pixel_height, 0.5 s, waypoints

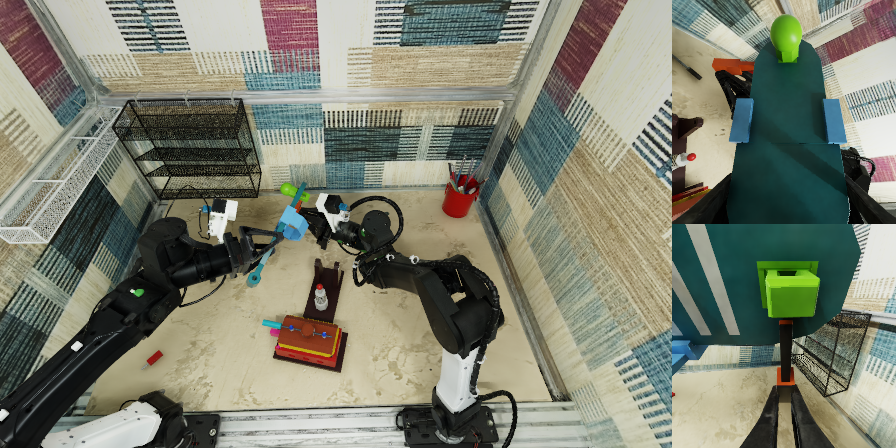R -93 587 514, -92 -20 33, 36 -16 92, 11. L -131 528 383, 87 19 46, 35 -89 -29, 78. Camera 881, -1 77 63, 100 2 0

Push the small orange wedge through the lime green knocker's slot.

R301212301501500500489 L273245352500500500459
